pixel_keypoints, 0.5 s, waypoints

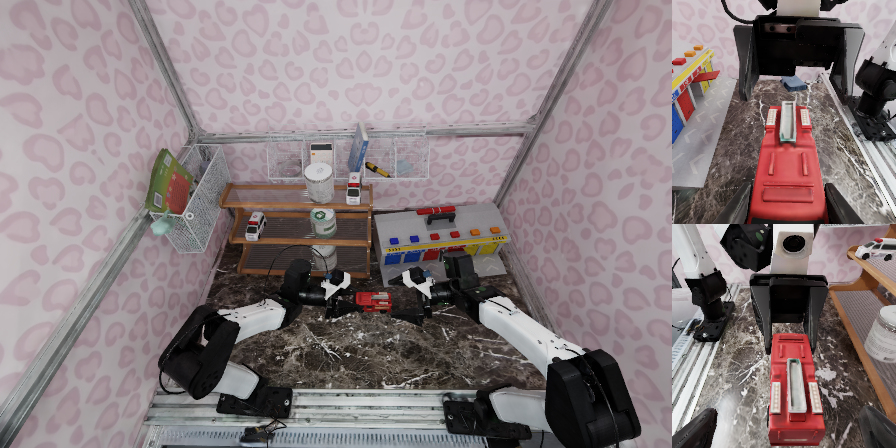R 157 199 753, -94 18 29, 7 -73 68, 88. L 62 212 782, 99 12 6, -4 70 -71, 42. Camera 898, -5 -67 -74

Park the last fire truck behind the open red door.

R604603500559641496557582503 L483602497525614512526605474
